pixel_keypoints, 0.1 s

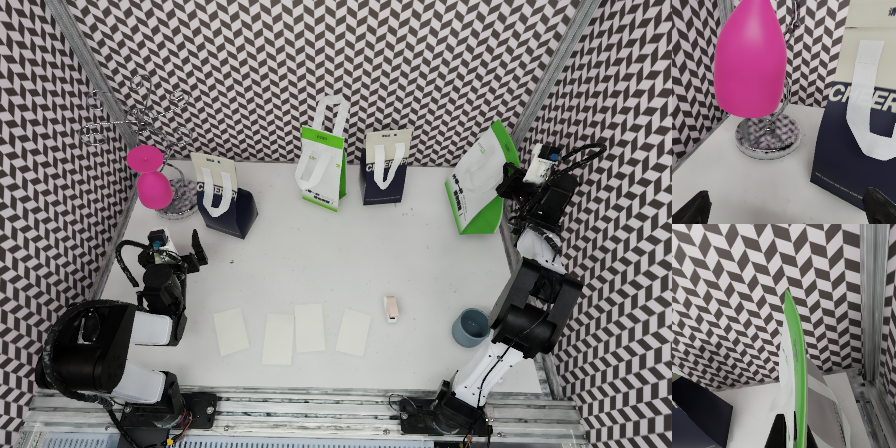R 426 -139 964, -10 -70 70, 95 16 29, 2. L -393 36 953, -22 -76 61, 98 -19 11, 94. Camera 970, 3 -55 -83

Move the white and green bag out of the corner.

R694464500670415500675417498
